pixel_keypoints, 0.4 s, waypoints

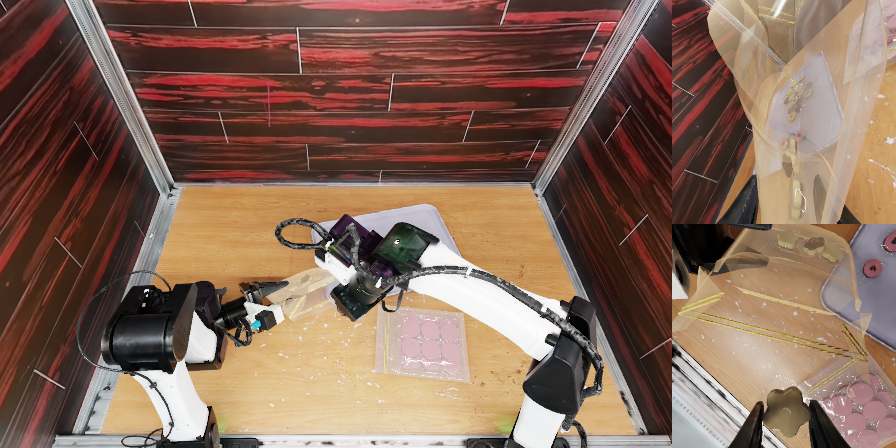R 24 155 761, -27 48 83, 72 -48 51, 30. L -114 155 891, 87 -31 37, 25 94 21, 36. Camera 899, 0 -63 -78

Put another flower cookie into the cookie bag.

R516578477489613493509599482 L398635499453618499446588501
